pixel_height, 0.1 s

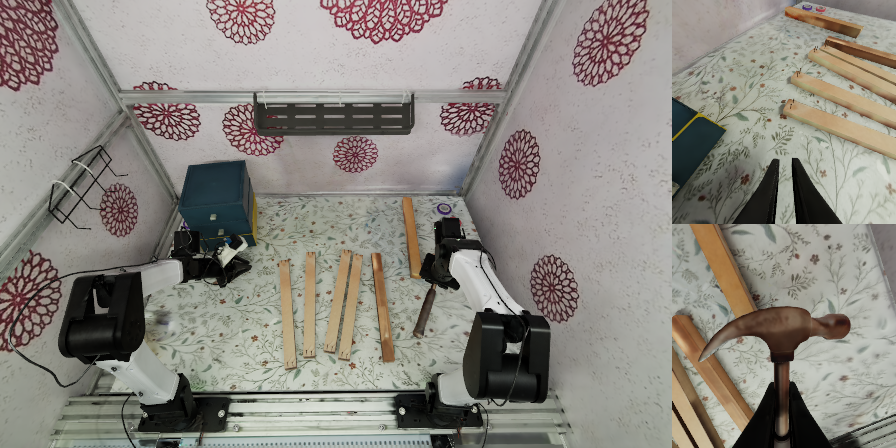R 285 754 421, 12 96 26, 89 1 -45, 13. L -274 789 485, 67 60 43, 55 -1 -84, 12. Camera 872, 0 77 64, 100 0 0

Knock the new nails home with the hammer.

R449293088481502476487 L246266084500500500499
